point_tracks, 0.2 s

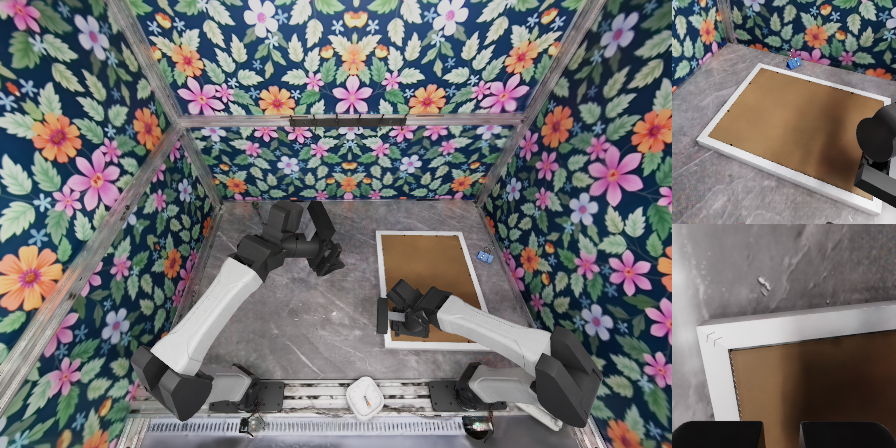R 246 318 827, -6 52 85, 11 -85 52, 0. L 0 86 712, 82 6 57, 36 71 -60, 58. Camera 903, -1 -63 -78
0: (431.6, 320.7, 0.725)
1: (417.4, 332.7, 0.822)
2: (417.1, 325.8, 0.832)
10: (294.2, 257.5, 0.644)
11: (341.7, 269.4, 0.689)
12: (330.8, 245.7, 0.735)

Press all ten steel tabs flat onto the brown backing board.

0: (426.4, 317.9, 0.728)
1: (412.7, 331.6, 0.823)
2: (414.8, 325.6, 0.833)
10: (294.2, 257.6, 0.644)
11: (341.7, 269.4, 0.689)
12: (330.8, 245.8, 0.735)
